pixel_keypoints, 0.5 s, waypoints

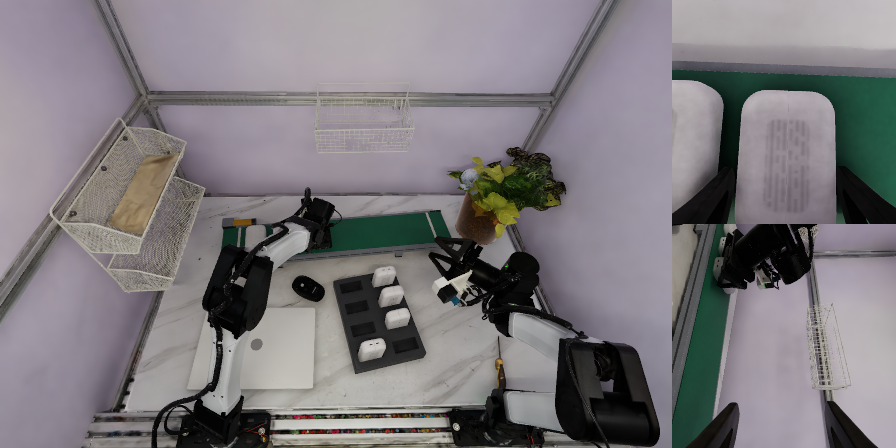R 246 62 807, -79 -48 39, 2 -65 -76, 61. L -81 48 1018, -11 10 99, 99 -10 12, 71. Camera 887, 1 -64 -77

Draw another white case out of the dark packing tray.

R647577500596551496604524503 L475505422494514429459514433
